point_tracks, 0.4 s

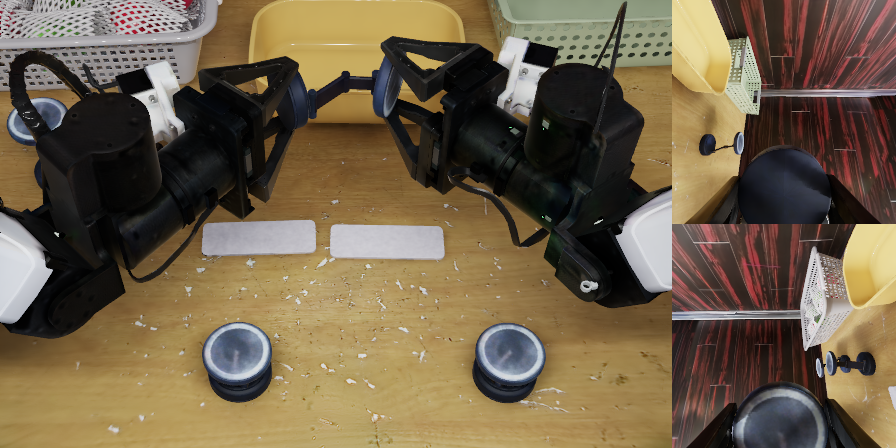R 50 -121 753, -69 -56 46, 0 63 77, 61. L -42 -103 737, 63 -59 50, 1 -64 -77, 58. Camera 726, 0 -63 -78
0: (505.8, 155.1, 0.697)
1: (397.8, 42.0, 0.721)
2: (393.3, 114.9, 0.784)
10: (179.2, 182.0, 0.677)
11: (282.8, 62.7, 0.707)
12: (285.9, 133.3, 0.767)

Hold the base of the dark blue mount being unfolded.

0: (521.4, 132.1, 0.710)
1: (387.1, 65.4, 0.732)
2: (385.4, 101.3, 0.763)
10: (151.0, 148.0, 0.696)
11: (287.1, 80.3, 0.721)
12: (288.2, 114.4, 0.750)
